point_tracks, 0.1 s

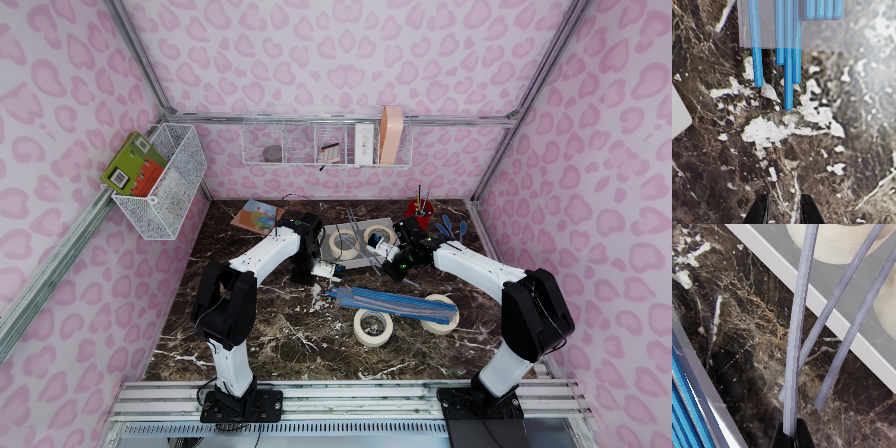R 155 143 882, -37 37 85, 58 -63 53, 2. L -76 176 859, 14 65 74, -18 75 -63, 18. Camera 871, 0 -64 -77
0: (407.8, 259.3, 0.780)
1: (383.6, 271.9, 0.876)
2: (387.0, 266.9, 0.887)
10: (302.3, 259.3, 0.770)
11: (309.9, 286.8, 0.847)
12: (312.8, 275.9, 0.871)

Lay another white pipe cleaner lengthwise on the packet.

0: (419.6, 264.2, 0.756)
1: (391.7, 277.5, 0.848)
2: (394.0, 272.4, 0.859)
10: (302.3, 259.3, 0.770)
11: (309.9, 286.8, 0.847)
12: (312.8, 275.8, 0.871)
